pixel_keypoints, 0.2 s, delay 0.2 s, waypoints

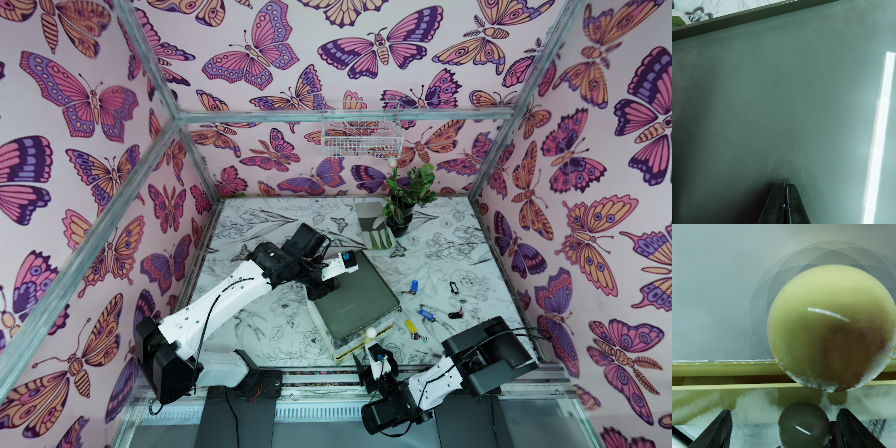R 88 380 812, -43 -40 81, 89 -36 29, 66. L -2 166 745, 58 41 71, 23 75 -62, 0. Camera 902, -1 -64 -77

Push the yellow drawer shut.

R553743501515699495543676498 L470573503499597503497588503
